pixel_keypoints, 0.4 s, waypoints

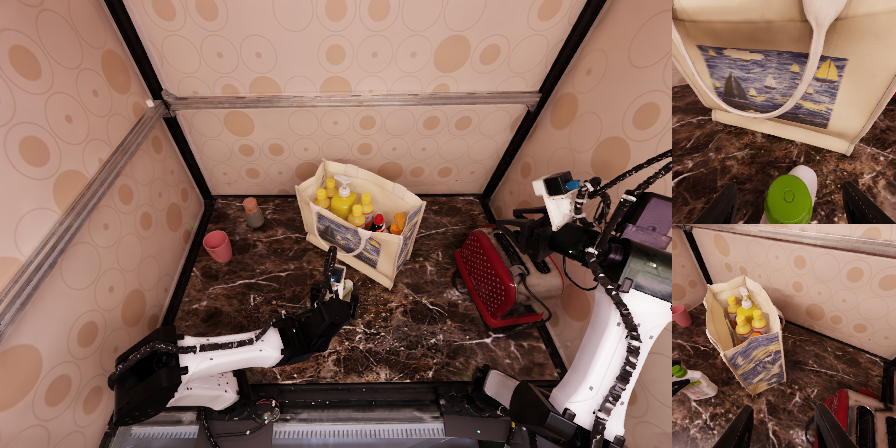R 350 -10 587, -46 -35 82, 87 -39 32, 46. L 12 162 781, 29 -47 84, 95 23 -20, 77. Camera 881, 0 -64 -77

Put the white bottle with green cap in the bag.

R742529500662503498686483502 L490640503523598502485582503
